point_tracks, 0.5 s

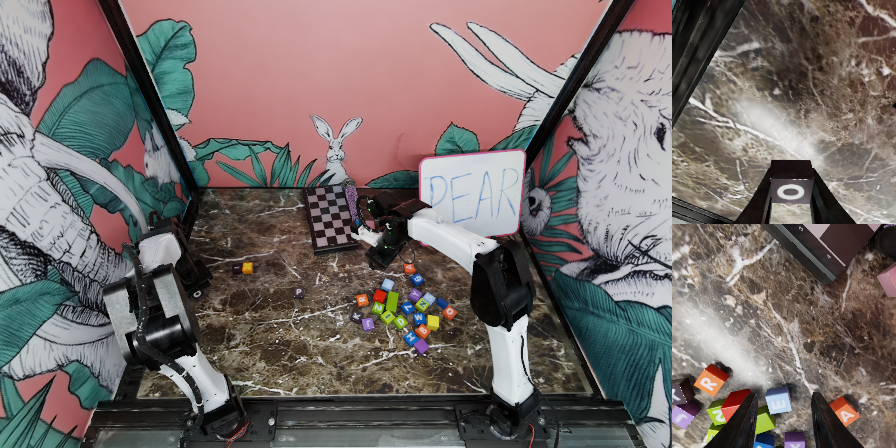R 118 106 932, -19 52 83, 62 -60 51, 43. L -365 188 865, -2 63 78, 74 -51 43, 29. Camera 863, 2 -64 -77
0: (391.5, 241.2, 0.832)
1: (371.2, 268.5, 0.915)
2: (383.5, 254.0, 0.948)
10: (182.6, 271.9, 0.771)
11: (206.7, 289.6, 0.875)
12: (189.7, 300.8, 0.854)

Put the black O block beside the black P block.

0: (430.8, 235.9, 0.886)
1: (412.4, 269.1, 0.952)
2: (408.7, 251.1, 0.994)
10: (227.3, 262.8, 0.765)
11: (245.6, 288.1, 0.857)
12: (231.0, 287.7, 0.857)
